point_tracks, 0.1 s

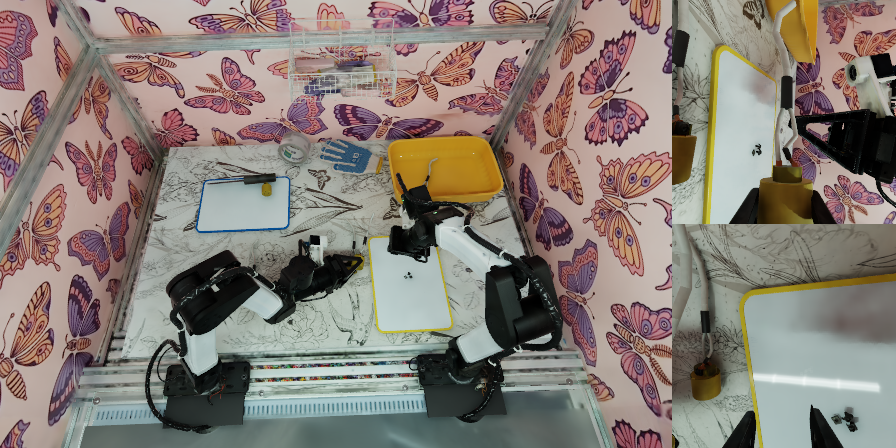R 162 68 994, -27 30 91, 96 18 22, 33. L 52 104 963, 85 -30 43, 22 -54 -81, 31. Camera 974, -1 -51 -86
0: (417.8, 237.3, 0.884)
1: (387.4, 247.9, 0.988)
2: (405.9, 251.1, 0.999)
10: (315.6, 281.0, 0.911)
11: (358.9, 259.5, 0.942)
12: (353.7, 268.4, 0.983)

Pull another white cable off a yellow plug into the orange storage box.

0: (404.9, 228.8, 0.880)
1: (377.1, 238.1, 0.988)
2: (396.1, 243.5, 0.996)
10: (315.6, 281.0, 0.911)
11: (357.3, 262.3, 0.954)
12: (355.2, 265.8, 0.971)
